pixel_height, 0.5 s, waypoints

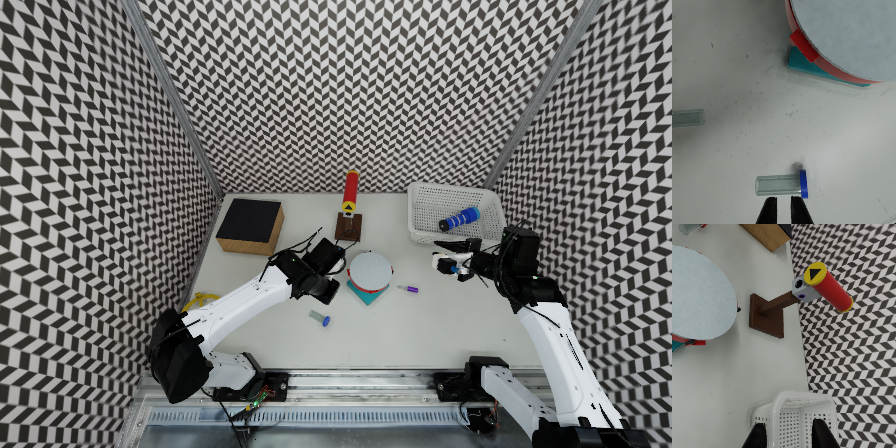R 268 610 396, -65 42 64, 9 -79 61, 27. L -30 736 344, 22 93 29, 82 -2 -57, 10. Camera 881, 0 79 62, 100 0 0

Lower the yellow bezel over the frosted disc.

R439249271500500500501 L273305117491451501512
